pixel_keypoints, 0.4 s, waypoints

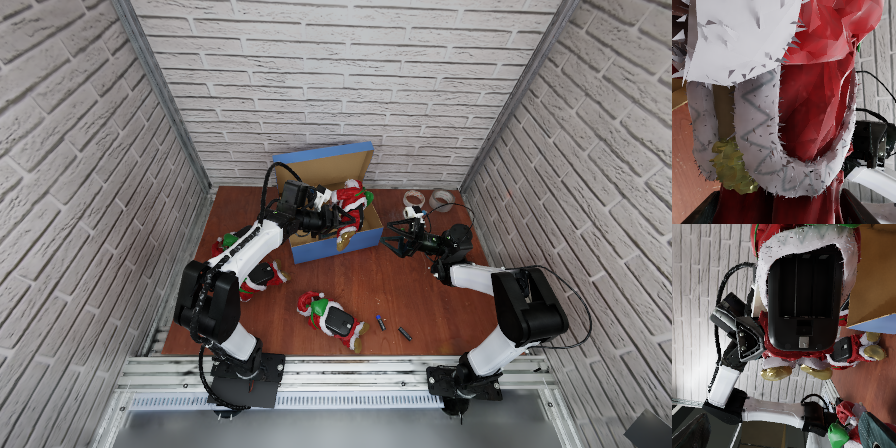R 152 28 791, -97 -24 5, -8 50 86, 92. L 26 2 805, 87 10 47, 47 -38 -79, 69. Camera 886, 4 -61 -79

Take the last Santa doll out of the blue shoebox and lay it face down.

R586525504552495500542524509 L469501486513498482502513475
